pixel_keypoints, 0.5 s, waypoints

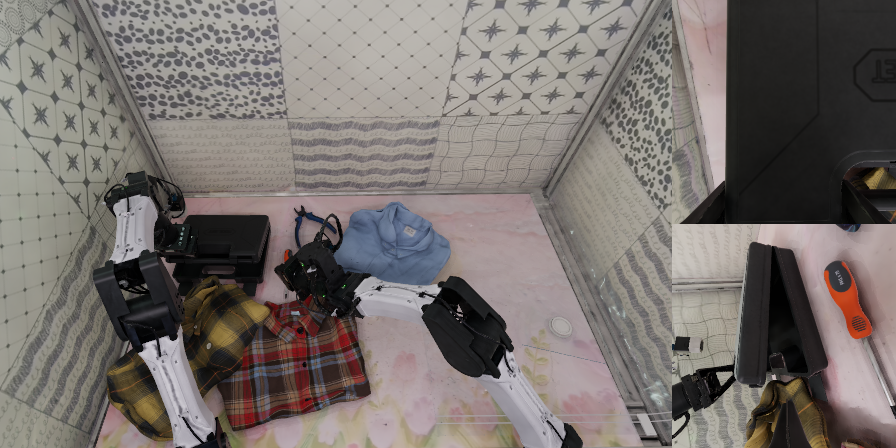R -136 110 949, -70 -13 70, 37 78 51, 0. L -386 71 970, 3 48 87, 100 0 -3, 75. Camera 893, -1 -64 -77

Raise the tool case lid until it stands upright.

R477584500 L325502488362536491327537490
